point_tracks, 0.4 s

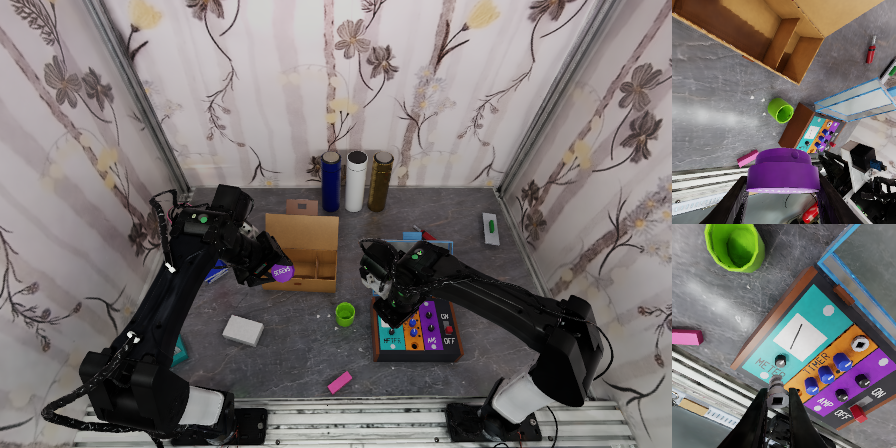R 133 218 779, -4 61 79, 77 -48 41, 17. L -126 100 740, 51 40 76, 73 -66 -14, 50. Camera 882, 1 -62 -78
0: (403.4, 294.6, 0.684)
1: (387.2, 322.0, 0.771)
2: (398.4, 312.6, 0.786)
10: (239.7, 251.1, 0.649)
11: (290.4, 259.0, 0.735)
12: (267.9, 279.5, 0.745)

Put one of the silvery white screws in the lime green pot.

0: (351.3, 274.7, 0.732)
1: (346.2, 303.0, 0.819)
2: (351.8, 296.4, 0.831)
10: (236.3, 258.4, 0.646)
11: (273.6, 277.6, 0.744)
12: (248.6, 280.5, 0.753)
